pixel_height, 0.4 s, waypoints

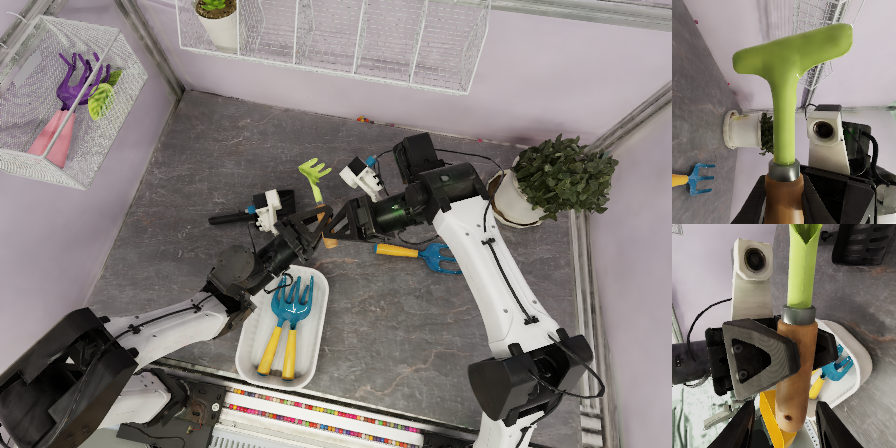R 1 558 193, -85 50 -14, 47 86 19, 44. L -20 570 233, 75 -5 66, -3 -100 -4, 22. Camera 781, 0 94 35, 100 0 0

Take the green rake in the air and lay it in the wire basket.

R360235172538475475501 L274194291521485534478
